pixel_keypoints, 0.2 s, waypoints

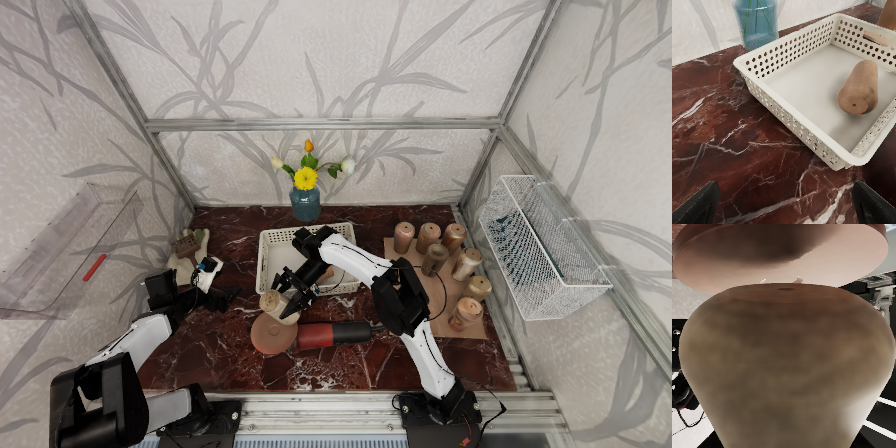R -151 210 712, -69 69 -23, 67 48 -56, 59. L -325 175 840, 53 -23 81, 80 44 -40, 94. Camera 878, -1 -65 -76

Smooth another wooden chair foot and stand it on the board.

R474568480434610448443625480 L355613500407603498380571502
